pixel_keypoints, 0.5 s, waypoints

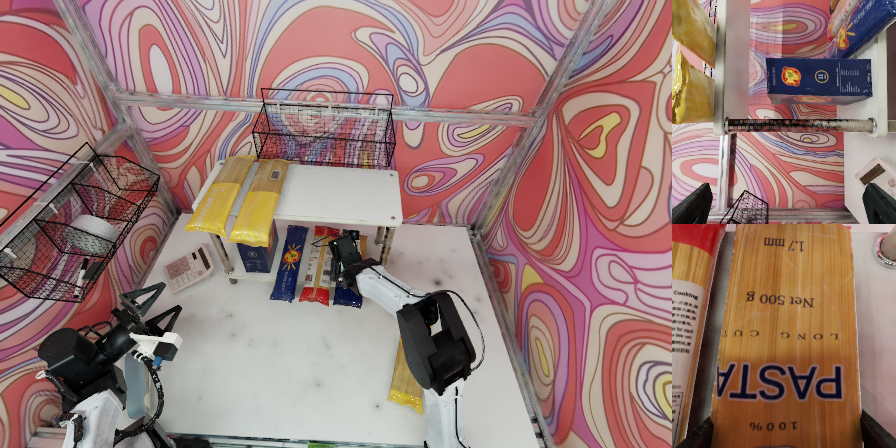R 47 139 937, 4 7 100, 100 8 -5, 76. L -380 171 690, 55 -60 58, -2 69 73, 94. Camera 861, 2 -68 -74

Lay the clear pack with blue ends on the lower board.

R516573490497565491534570491 L281679500342632503321592496
